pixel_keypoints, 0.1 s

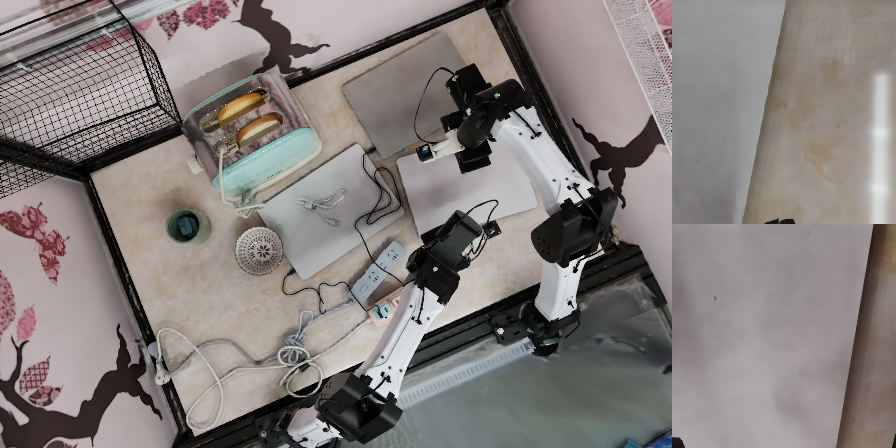R 285 -173 904, 2 15 99, -31 -94 15, 92. L 265 42 874, 47 -15 87, 45 89 -8, 0. Camera 959, 0 -7 -100

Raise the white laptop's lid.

R637360500628421501612360500 L606541533619530529615518529
